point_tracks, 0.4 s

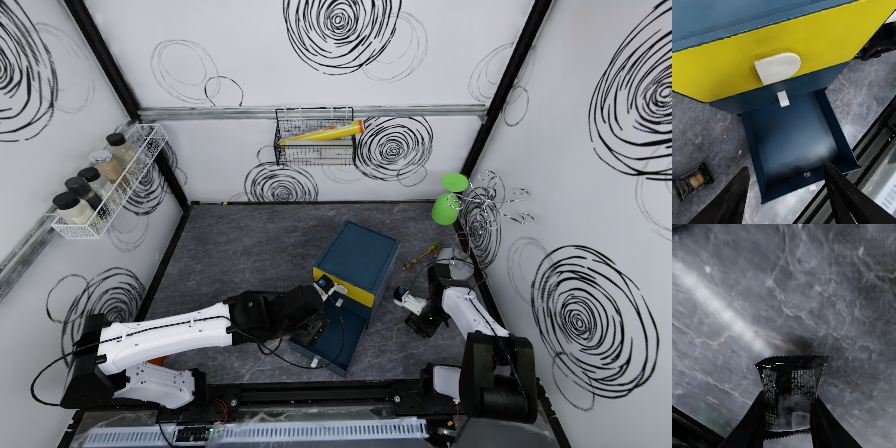R 254 307 865, -10 61 78, 66 -55 52, 36. L -50 232 730, 40 19 90, 73 53 -43, 67. Camera 884, 1 -67 -74
0: (435.2, 311.0, 0.771)
1: (415.5, 332.9, 0.850)
2: (424.9, 319.3, 0.879)
10: (290.8, 320.4, 0.623)
11: (328.5, 326.8, 0.712)
12: (304.5, 303.8, 0.749)

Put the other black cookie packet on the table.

0: (432.6, 314.5, 0.786)
1: (411.4, 338.6, 0.859)
2: (424.0, 320.6, 0.899)
10: (309.6, 324.3, 0.614)
11: (344.6, 315.1, 0.714)
12: (313.9, 299.9, 0.740)
